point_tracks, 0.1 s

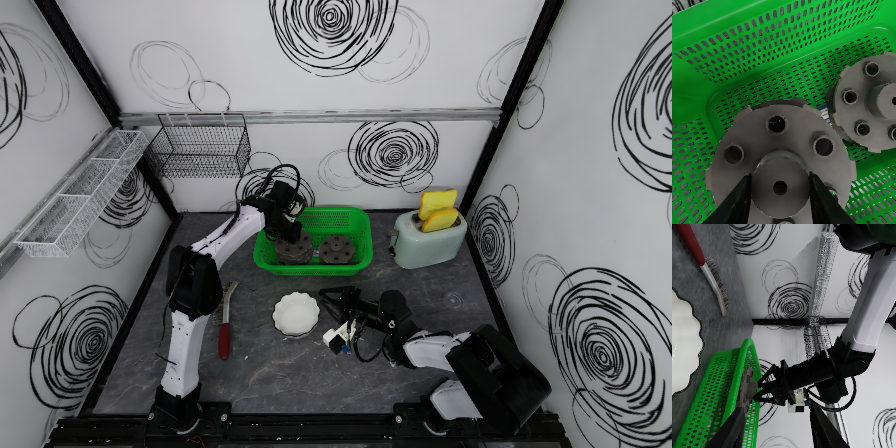R -28 189 774, -92 -27 28, -2 -69 -72, 48. L -145 38 993, 18 33 93, 92 29 -28, 43. Camera 882, -1 -67 -74
0: (369.6, 314.5, 0.740)
1: (325.4, 304.6, 0.798)
2: (324.2, 291.0, 0.749)
10: (278.8, 223.7, 0.882)
11: (300.3, 238.5, 0.984)
12: (283.5, 232.8, 1.002)

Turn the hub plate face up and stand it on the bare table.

0: (368.3, 313.6, 0.740)
1: (324.0, 304.2, 0.797)
2: (322.7, 290.7, 0.748)
10: (276.9, 222.3, 0.805)
11: (294.5, 233.1, 0.917)
12: (288.7, 231.2, 0.922)
